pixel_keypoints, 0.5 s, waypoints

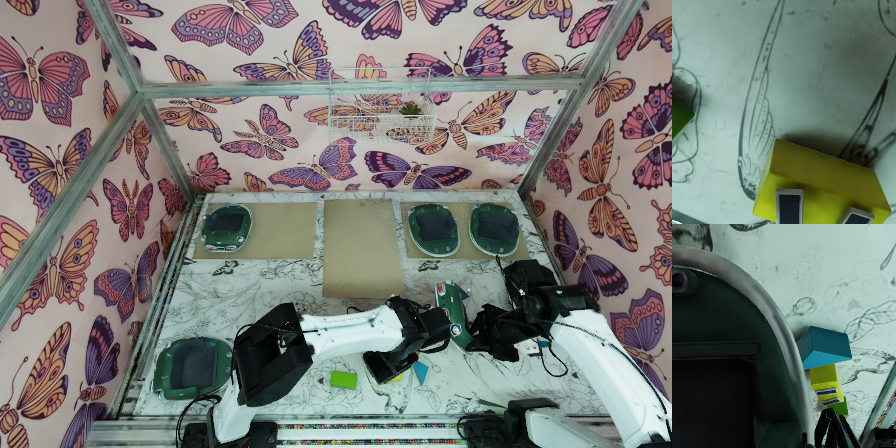R 290 257 751, -43 52 74, -13 77 -62, 20. L 111 333 790, -4 66 75, 87 -35 35, 24. Camera 883, -2 -63 -77

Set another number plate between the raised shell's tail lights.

R678652500633671492634684508 L555692520555714518539729518
